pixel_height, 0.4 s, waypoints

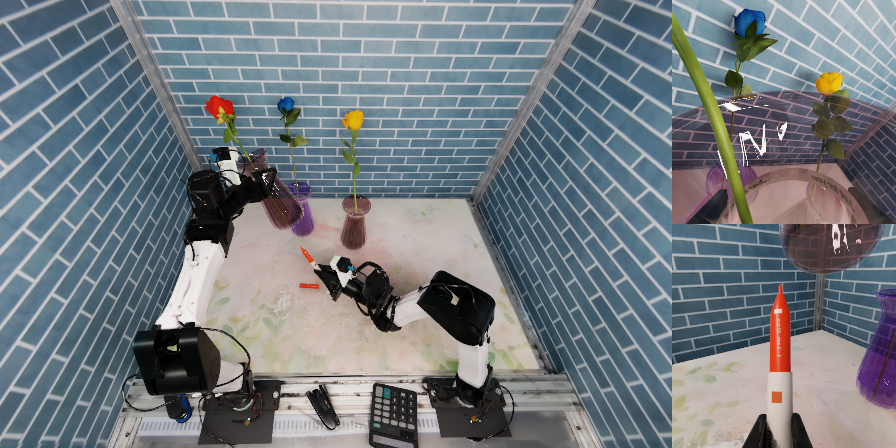R -39 725 423, -87 -6 49, 49 1 87, 14. L -188 486 577, 46 6 88, 79 -49 -38, 70. Camera 888, 1 77 64, 100 -1 0

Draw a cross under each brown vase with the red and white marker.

R337270207505501507486 L256175371506489510459
